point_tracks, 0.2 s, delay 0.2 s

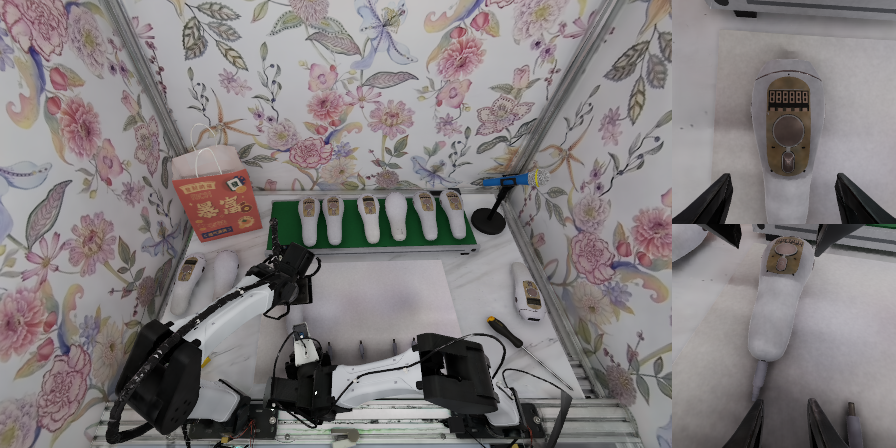R -77 315 817, -20 -23 95, 97 -22 15, 32. L -122 185 871, -4 26 97, 100 -8 6, 73. Camera 875, -1 -64 -76
0: (311.7, 382.0, 0.703)
1: (295.5, 351.6, 0.813)
2: (315.6, 346.0, 0.821)
10: (285.4, 290.2, 0.755)
11: (307.9, 291.4, 0.874)
12: (273.1, 294.4, 0.869)

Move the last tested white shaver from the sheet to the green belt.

0: (313.1, 387.2, 0.708)
1: (297.2, 355.1, 0.818)
2: (317.5, 349.7, 0.825)
10: (289.4, 296.1, 0.796)
11: (310.7, 296.5, 0.914)
12: (277.2, 299.2, 0.910)
